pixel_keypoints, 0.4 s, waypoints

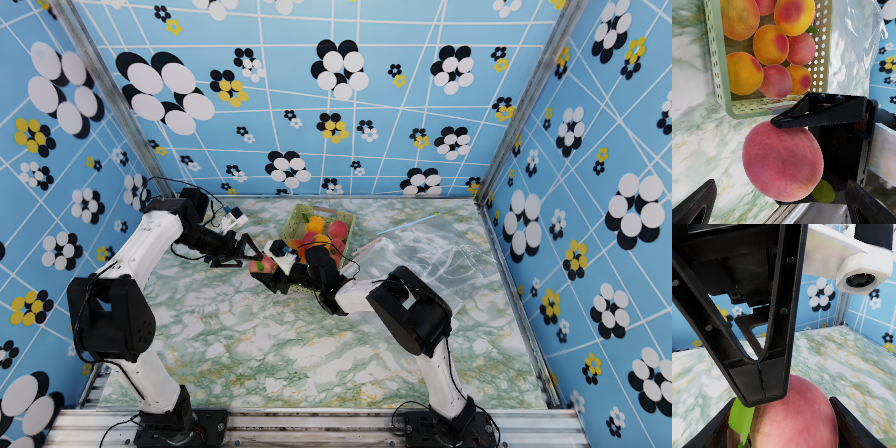R -196 107 865, -95 -18 25, 30 -73 61, 62. L -226 92 845, 68 44 59, 73 -26 -64, 92. Camera 904, 0 -63 -77

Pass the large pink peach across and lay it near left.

R468576500419578504431544498 L383531526435553529413563522
